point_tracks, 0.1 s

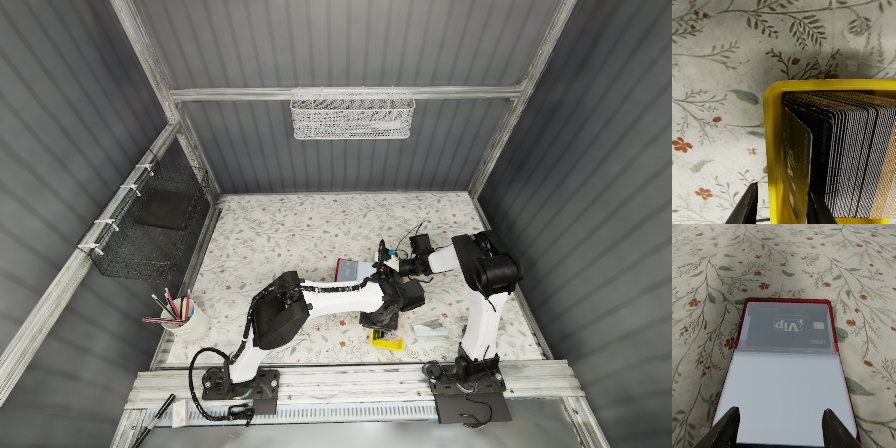R 139 173 963, -87 23 43, 12 -76 64, 52. L 119 293 814, 2 55 84, 98 14 -12, 33. Camera 876, -1 -64 -77
0: (409.3, 267.7, 0.911)
1: (375.3, 282.2, 0.940)
2: (375.9, 264.3, 0.986)
10: (380.7, 311.2, 0.713)
11: (385.1, 324.2, 0.810)
12: (367.4, 320.9, 0.817)

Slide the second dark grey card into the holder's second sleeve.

0: (409.6, 269.3, 0.915)
1: (376.3, 284.2, 0.947)
2: (377.0, 266.5, 0.994)
10: (380.4, 310.8, 0.711)
11: (383.8, 323.7, 0.809)
12: (368.2, 320.7, 0.814)
